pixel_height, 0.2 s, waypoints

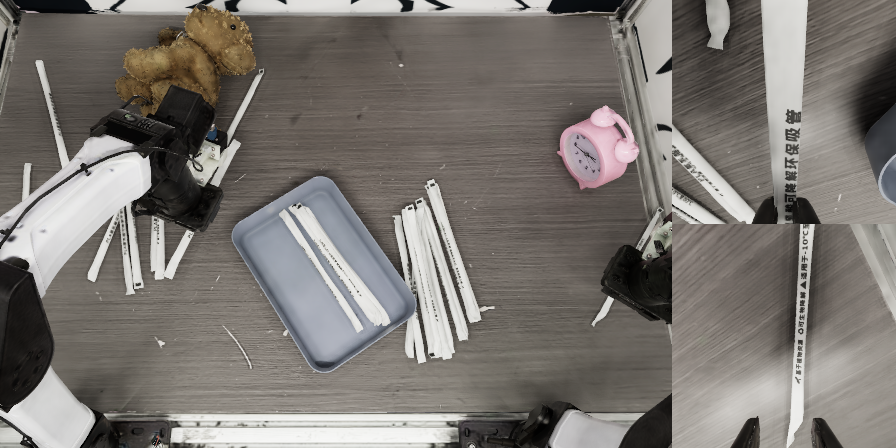R 422 792 165, 6 99 11, 83 1 -55, 27. L -213 777 272, -1 100 -1, 92 0 -38, 7. Camera 843, 0 95 32, 100 0 0

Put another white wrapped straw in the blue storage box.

R620290051499500499499 L195218065500500500498
